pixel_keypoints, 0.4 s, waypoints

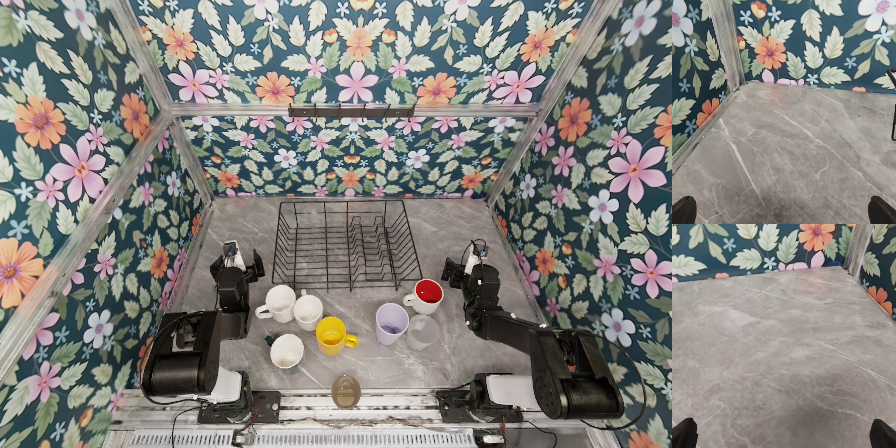R 395 122 917, 17 -46 87, 98 16 -11, 96. L -296 97 905, -24 -62 75, 97 -16 18, 96. Camera 899, 0 -63 -77

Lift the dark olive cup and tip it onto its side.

R625589435589554442628555458 L398578398433539415392531432
